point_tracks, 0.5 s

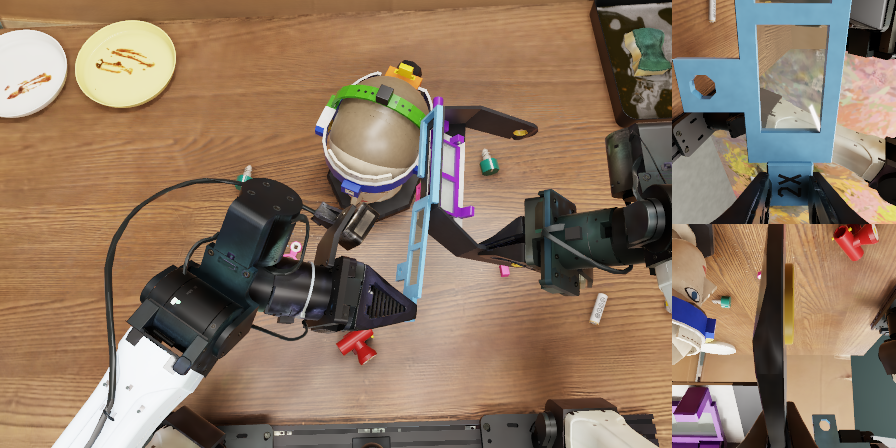R 174 31 648, -70 14 70, -10 95 -29, 5. L 67 90 593, 93 22 30, 34 -22 -91, 20. Camera 888, -3 -33 -94
0: (594.8, 238.6, 0.564)
1: (488.0, 240.5, 0.651)
2: (487.5, 261.5, 0.644)
10: (290.5, 288.2, 0.558)
11: (408.0, 308.2, 0.575)
12: (391.2, 311.1, 0.611)

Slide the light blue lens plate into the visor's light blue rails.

0: (595.0, 238.7, 0.565)
1: (488.8, 242.7, 0.652)
2: (488.4, 259.5, 0.646)
10: (293.5, 284.7, 0.558)
11: (409.0, 309.0, 0.577)
12: (394.2, 311.8, 0.608)
